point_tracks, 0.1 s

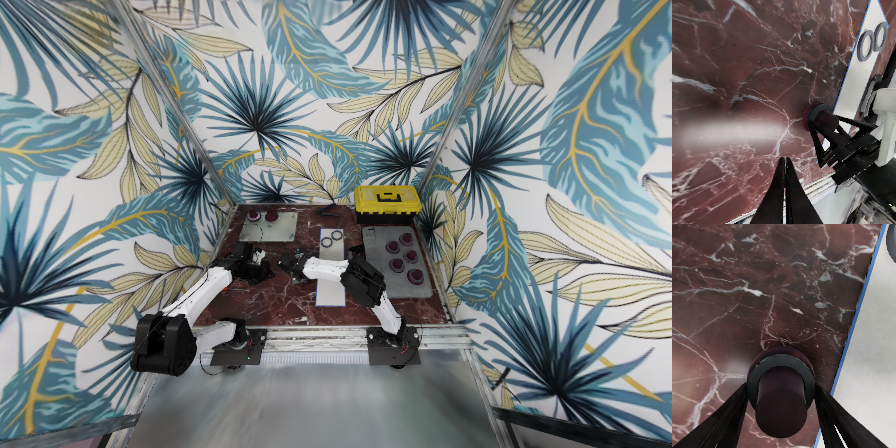R -150 242 900, -9 29 95, 96 -22 16, 65. L -280 225 833, 44 34 83, 84 -48 -24, 0. Camera 888, 2 -62 -79
0: (302.5, 273.7, 0.786)
1: (295.5, 277.1, 0.893)
2: (313.2, 272.5, 0.907)
10: (250.3, 271.4, 0.733)
11: (274.1, 274.1, 0.830)
12: (270.7, 276.0, 0.835)

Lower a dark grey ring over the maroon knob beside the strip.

0: (302.7, 274.1, 0.789)
1: (294.3, 277.8, 0.896)
2: (314.6, 272.5, 0.911)
10: (250.8, 272.2, 0.736)
11: (274.4, 275.1, 0.834)
12: (270.9, 277.0, 0.838)
